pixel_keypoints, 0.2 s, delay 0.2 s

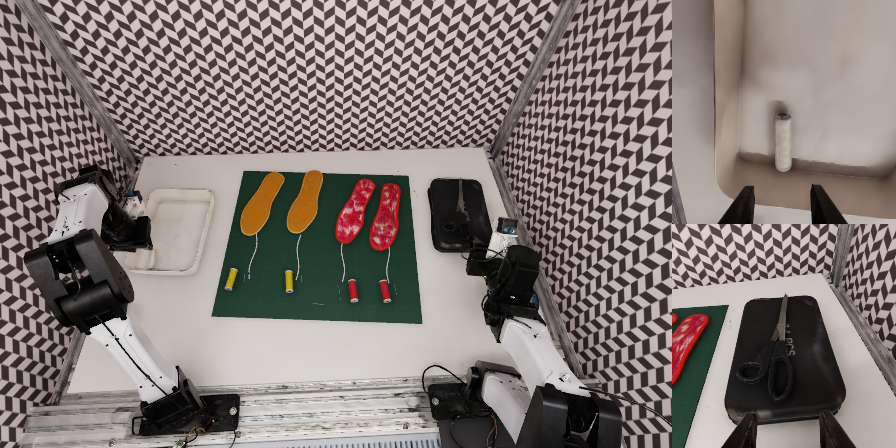R 344 41 863, 6 -56 83, 100 8 -1, 38. L -482 58 910, -2 50 87, 99 -11 8, 36. Camera 877, 1 -54 -84

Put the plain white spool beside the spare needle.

R661577500634524500656527500 L288506525324539523298544522
